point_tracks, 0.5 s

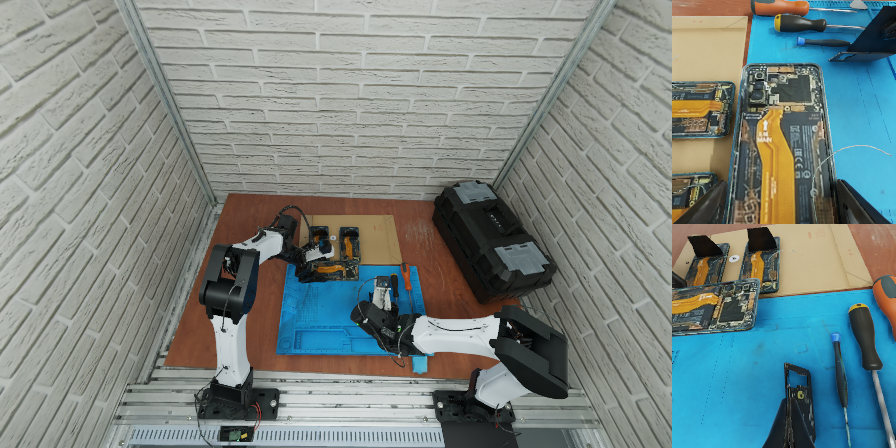R 113 236 872, -7 -21 98, 99 7 8, 1. L -43 149 953, 74 44 51, -1 76 -65, 77. Camera 894, 2 -64 -77
0: (382.1, 323.7, 0.755)
1: (369.9, 301.8, 0.871)
2: (376.7, 302.1, 0.873)
10: (293.6, 255.0, 0.893)
11: (322.6, 282.0, 0.922)
12: (323.6, 256.7, 0.985)

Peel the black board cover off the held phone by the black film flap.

0: (375.5, 328.9, 0.788)
1: (363.5, 307.7, 0.903)
2: (369.7, 308.2, 0.906)
10: (303.4, 256.9, 0.889)
11: (333.7, 273.3, 0.943)
12: (330.5, 259.2, 0.979)
